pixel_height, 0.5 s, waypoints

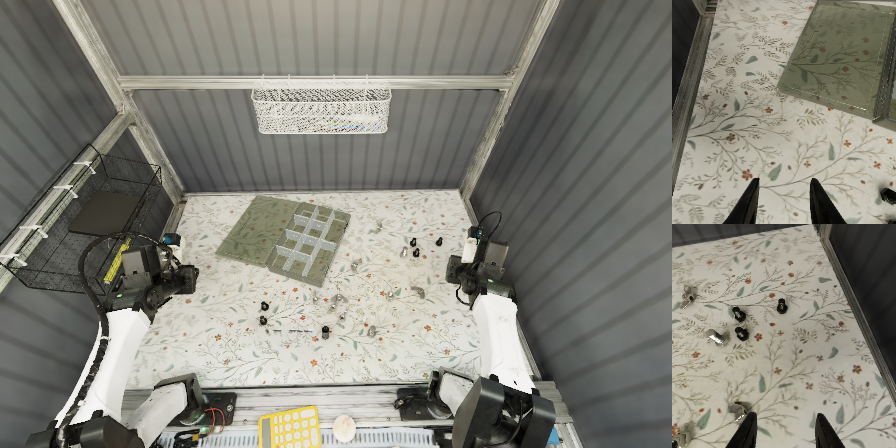R 337 712 436, 12 71 70, 98 1 -19, 40. L -400 705 411, -1 72 70, 100 0 2, 36. Camera 874, 0 77 63, 100 1 0

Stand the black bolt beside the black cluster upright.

R460265167498500498501 L189273168500500500500
